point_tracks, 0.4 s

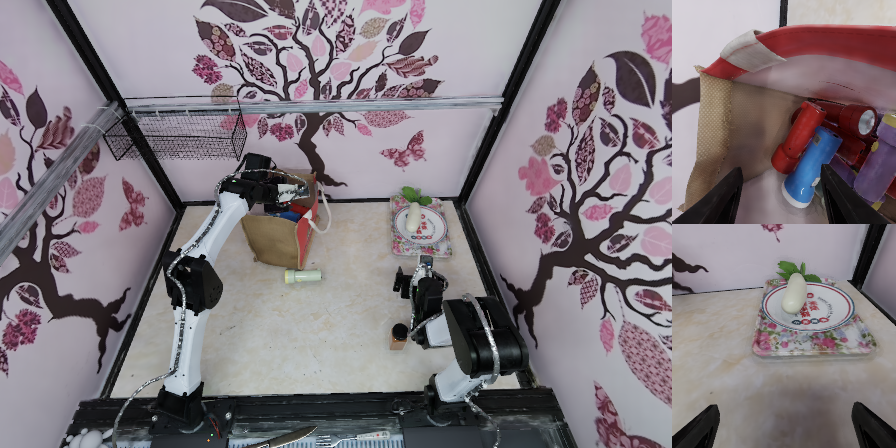R 247 149 946, 7 -51 86, 100 8 -4, 93. L -155 -87 981, 39 0 92, 8 100 -3, 59. Camera 913, -1 -64 -77
0: (422.2, 299.9, 0.843)
1: (397.2, 270.5, 0.948)
2: (433.9, 273.5, 0.944)
10: (265.5, 193.6, 0.871)
11: (288.8, 209.2, 0.980)
12: (287.0, 184.6, 0.982)

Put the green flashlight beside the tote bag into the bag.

0: (422.2, 299.9, 0.843)
1: (397.2, 270.5, 0.948)
2: (434.0, 273.5, 0.944)
10: (278.7, 195.2, 0.745)
11: (300.1, 211.6, 0.861)
12: (298.6, 183.1, 0.858)
